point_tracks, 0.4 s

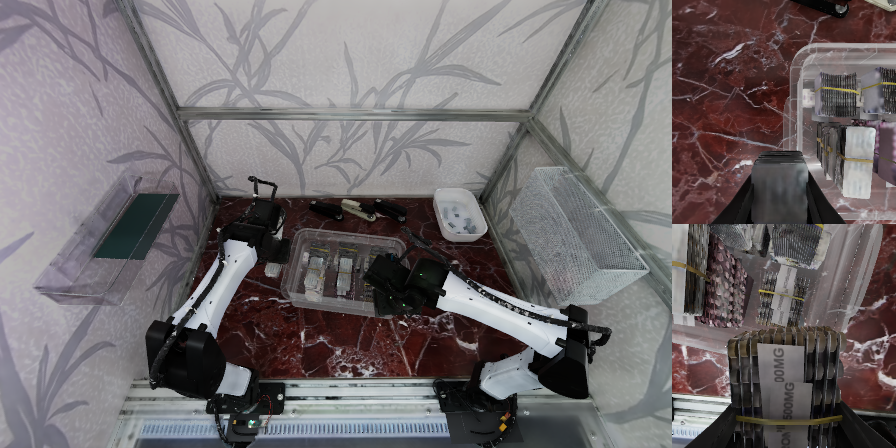R 144 211 750, -5 38 92, 100 -5 8, 63. L -169 86 827, 5 24 97, 99 10 -7, 37. Camera 883, 1 -63 -77
0: (402.8, 297.7, 0.639)
1: (375.0, 305.1, 0.747)
2: (405.8, 302.8, 0.753)
10: (266.4, 247.1, 0.711)
11: (287.7, 254.7, 0.825)
12: (268.6, 252.5, 0.829)

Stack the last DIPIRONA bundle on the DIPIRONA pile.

0: (389.5, 277.6, 0.688)
1: (374.2, 285.2, 0.800)
2: (389.2, 286.3, 0.799)
10: (266.4, 247.2, 0.711)
11: (285.4, 254.4, 0.826)
12: (270.9, 252.7, 0.829)
